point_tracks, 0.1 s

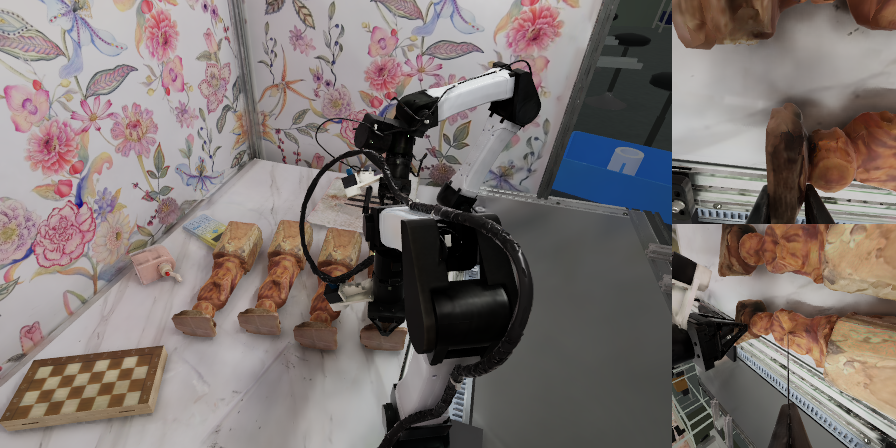R 117 -6 850, -13 99 0, 13 2 99, 1. L 95 193 750, 2 81 59, 16 -59 79, 24. Camera 675, -1 -80 -59
0: (397.2, 166.3, 0.850)
1: (390.0, 221.1, 0.839)
2: (390.0, 221.3, 0.860)
10: (389.4, 279.5, 0.679)
11: (386.3, 316.0, 0.768)
12: (384.9, 334.2, 0.733)

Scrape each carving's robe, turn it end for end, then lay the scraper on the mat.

0: (412.4, 163.5, 0.884)
1: (401.7, 215.7, 0.879)
2: (402.4, 215.9, 0.899)
10: (389.4, 279.6, 0.679)
11: (385.9, 320.9, 0.758)
12: (385.2, 329.1, 0.742)
